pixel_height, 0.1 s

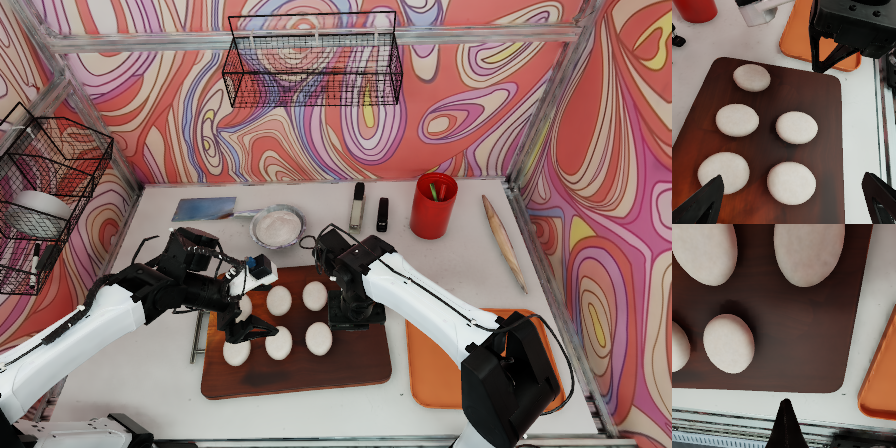R 7 727 333, -8 100 4, 100 8 5, 0. L -157 678 348, 74 66 10, 22 -9 -97, 98. Camera 854, -3 78 63, 100 4 0

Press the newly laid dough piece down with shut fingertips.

R340325120501501499500 L259306192501505482501
